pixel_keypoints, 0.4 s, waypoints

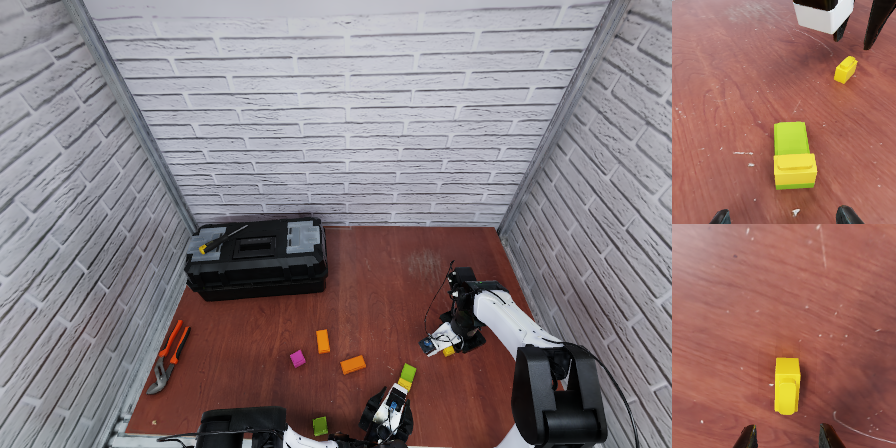R 315 318 833, 4 69 72, -38 -66 65, 32. L 140 419 746, 46 -34 82, 87 36 -34, 52. Camera 891, -3 -69 -72

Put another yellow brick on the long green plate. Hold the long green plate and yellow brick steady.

R629647499624694494610664501 L543831521573774517544748518
